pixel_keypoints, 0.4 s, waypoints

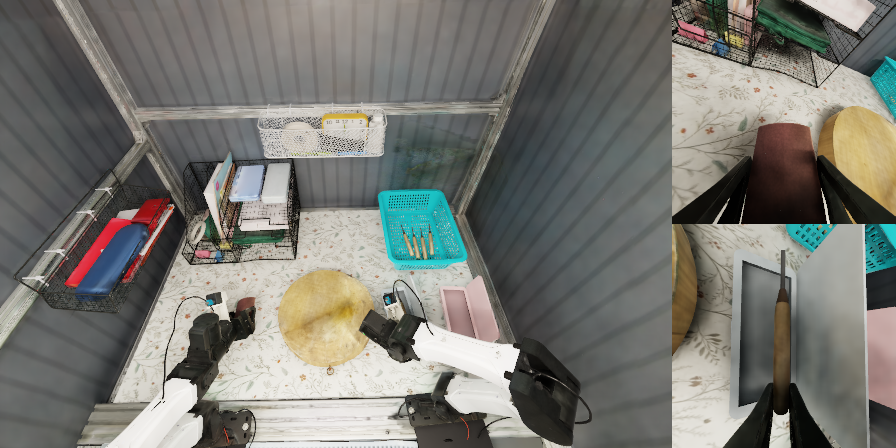R 212 309 823, 36 12 92, 86 -42 -28, 13. L -285 269 855, 13 -30 95, 93 -29 -21, 66. Camera 899, -3 -65 -76

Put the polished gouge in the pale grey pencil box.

R568679526570663520576661525 L387673500417629502397636498
